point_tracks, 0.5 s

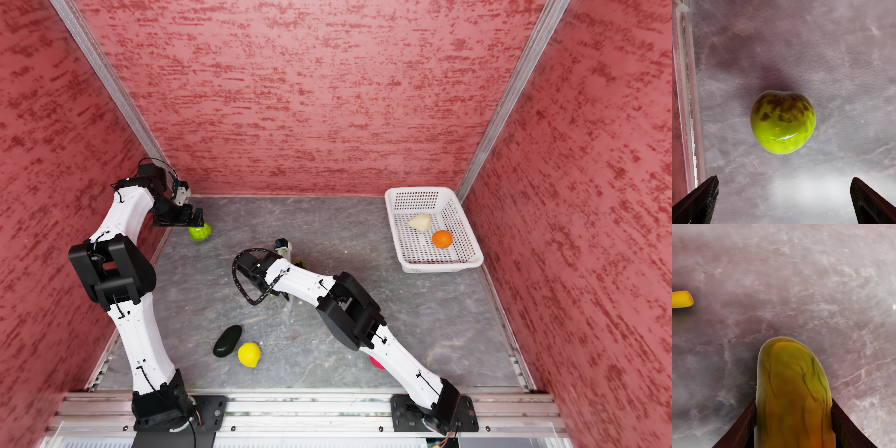R -124 160 864, 29 4 96, 93 -24 -27, 42. L -497 -2 881, -1 35 94, 100 2 1, 90. Camera 800, 1 -63 -77
0: (279.9, 278.9, 0.749)
1: (289.7, 274.7, 0.872)
2: (306.5, 271.2, 0.856)
10: (166.0, 208.8, 0.769)
11: (203.8, 223.7, 0.881)
12: (170.7, 223.2, 0.881)

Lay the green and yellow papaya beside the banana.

0: (280.7, 275.6, 0.759)
1: (290.7, 269.5, 0.882)
2: (306.4, 267.1, 0.866)
10: (166.0, 208.8, 0.769)
11: (203.9, 223.7, 0.881)
12: (170.6, 223.1, 0.881)
